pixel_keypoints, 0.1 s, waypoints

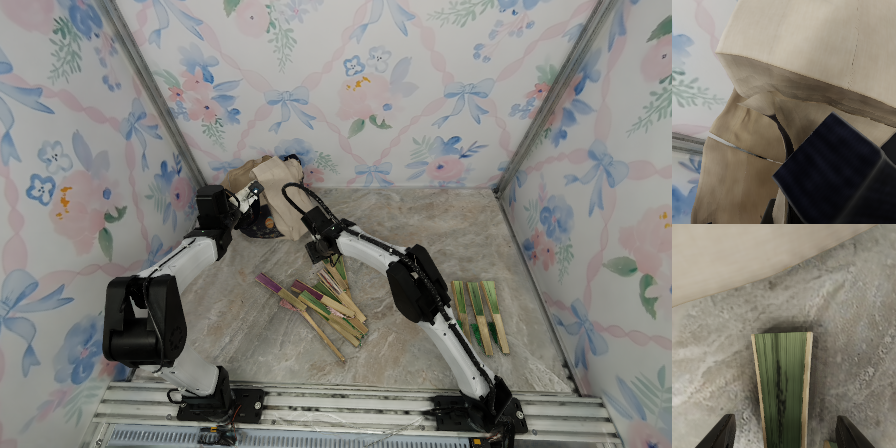R -48 87 976, -20 23 95, 87 -40 28, 58. L -288 -75 880, -2 -48 88, 63 67 38, 6. Camera 850, -3 -62 -78

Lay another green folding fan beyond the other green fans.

R492534516474551512497534515 L391490500406465498401458502
